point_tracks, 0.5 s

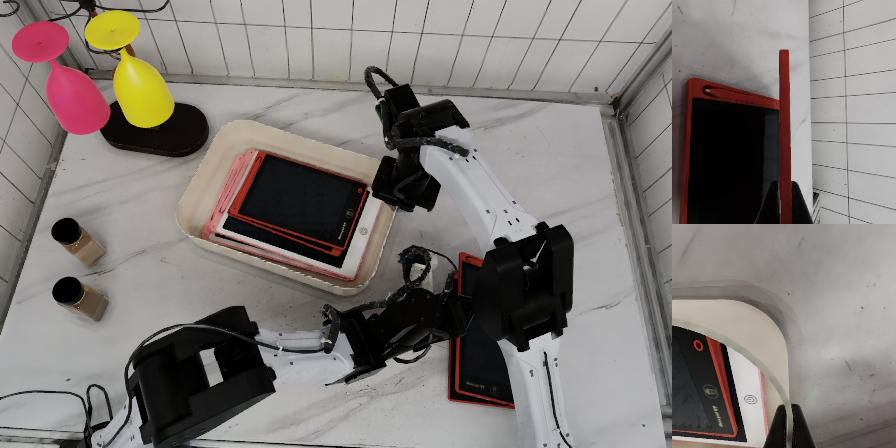R 108 -32 908, -8 41 91, 93 35 -8, 3. L 214 130 824, 82 -17 54, 46 -34 -82, 5. Camera 877, 1 -43 -90
0: (412.4, 171.3, 0.799)
1: (391.7, 203.5, 0.909)
2: (403.8, 207.9, 0.907)
10: (414.9, 327.0, 0.759)
11: (476.1, 304.2, 0.814)
12: (465.5, 307.5, 0.834)

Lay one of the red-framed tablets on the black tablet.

0: (411.8, 172.0, 0.798)
1: (392.0, 204.7, 0.908)
2: (402.8, 208.6, 0.906)
10: (422.3, 328.6, 0.779)
11: (481.4, 306.0, 0.834)
12: (473.1, 308.6, 0.850)
